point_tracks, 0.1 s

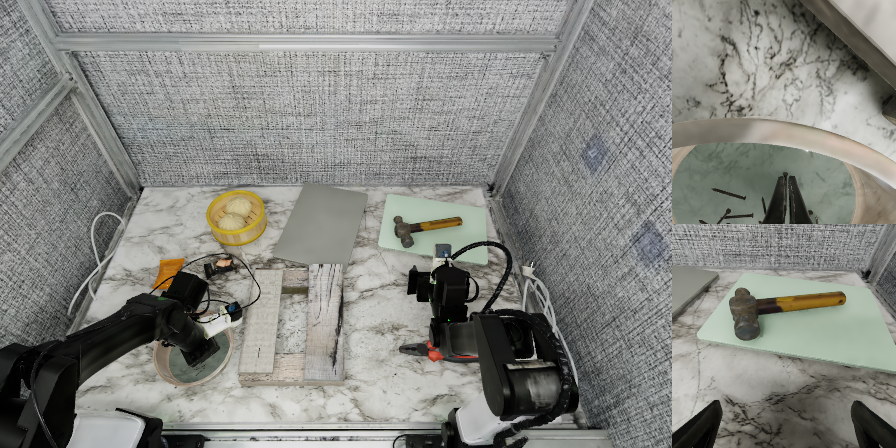R 244 117 943, 7 -42 90, 100 1 -7, 92. L -290 291 874, 16 56 81, 61 59 -53, 0. Camera 872, 0 -64 -77
0: (442.6, 299.8, 0.835)
1: (411.2, 270.3, 0.948)
2: (456.9, 271.3, 0.939)
10: (185.1, 333.3, 0.776)
11: (212.4, 353.5, 0.869)
12: (208.6, 346.7, 0.879)

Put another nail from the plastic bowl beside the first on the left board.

0: (442.6, 299.8, 0.835)
1: (411.2, 270.2, 0.948)
2: (456.9, 271.3, 0.939)
10: (177.8, 327.1, 0.741)
11: (207.1, 346.7, 0.836)
12: (202.3, 340.5, 0.846)
